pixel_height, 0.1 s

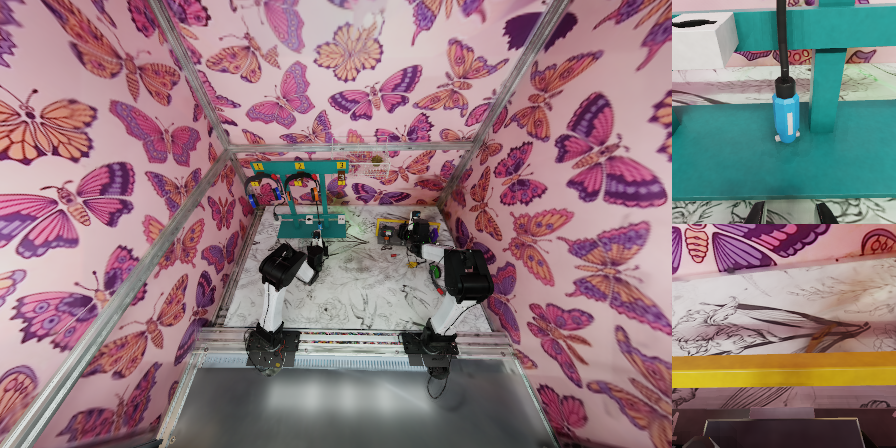R 349 781 600, 5 52 85, 99 7 -11, 64. L -109 819 562, 0 21 98, 100 3 -1, 24. Camera 872, -2 78 63, 100 2 0

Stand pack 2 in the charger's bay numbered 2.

R408227095502500498486 L320237065505499497501
